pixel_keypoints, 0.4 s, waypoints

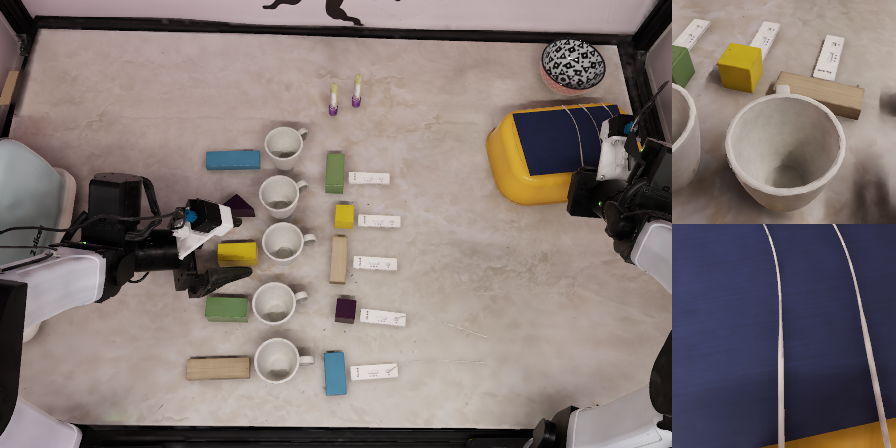R 390 -70 891, 3 -36 93, 100 8 0, 21. L -143 34 830, 86 -1 50, 23 89 -38, 71. Camera 852, 3 -40 -92

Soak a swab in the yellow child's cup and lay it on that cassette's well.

R781471501741434501755435501 L318539500407576501397495499
